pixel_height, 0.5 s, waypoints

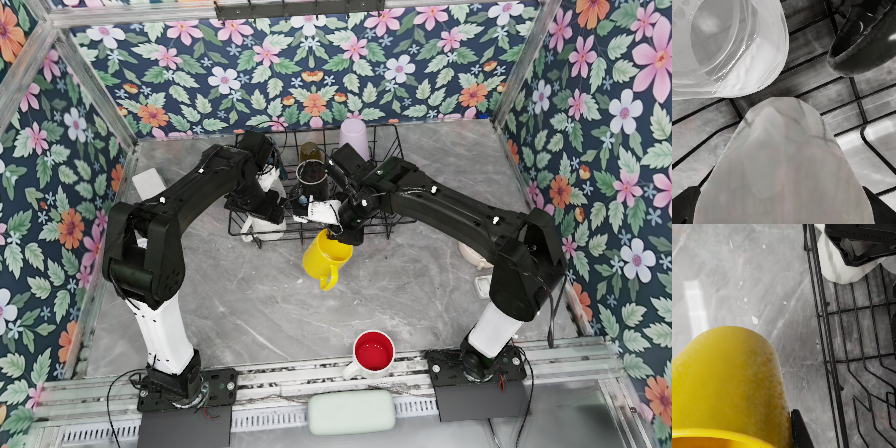R -22 714 424, -43 90 9, 8 -6 100, 7. L -192 781 524, 6 98 19, 94 0 -33, 94. Camera 885, -1 85 53, 100 2 0

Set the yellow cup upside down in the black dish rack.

R343180320549486587493 L270184200517485469501
